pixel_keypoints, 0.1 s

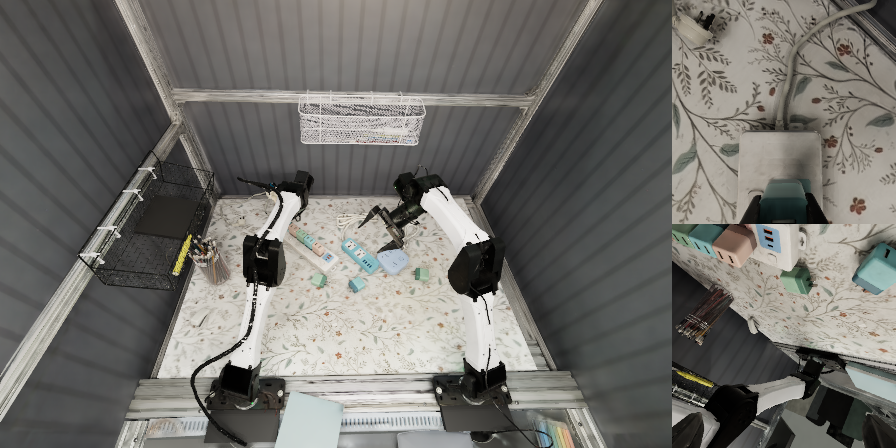R 107 42 838, -75 57 32, 60 80 -1, 94. L -199 -30 1035, -44 23 87, 65 -57 49, 26. Camera 887, 1 -63 -78

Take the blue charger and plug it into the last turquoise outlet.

R567486500523496500547544500 L459478504450489498446493510
